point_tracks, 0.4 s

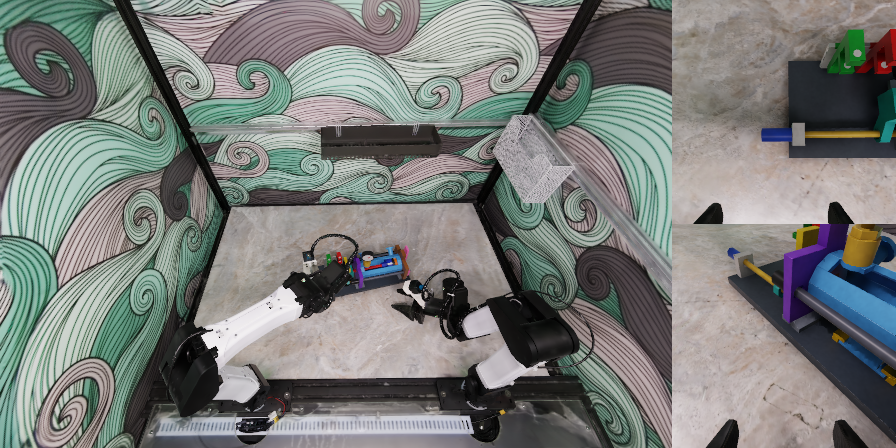R 203 246 891, -84 -6 53, 41 -71 57, 53. L -66 194 820, -12 8 99, 97 -18 13, 60. Camera 905, -2 -64 -77
0: (435.8, 307.2, 0.827)
1: (394.6, 308.9, 0.870)
2: (400.9, 289.6, 0.912)
10: (316.1, 295.5, 0.701)
11: (327.1, 285.5, 0.825)
12: (301.0, 291.1, 0.814)

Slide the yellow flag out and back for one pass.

done
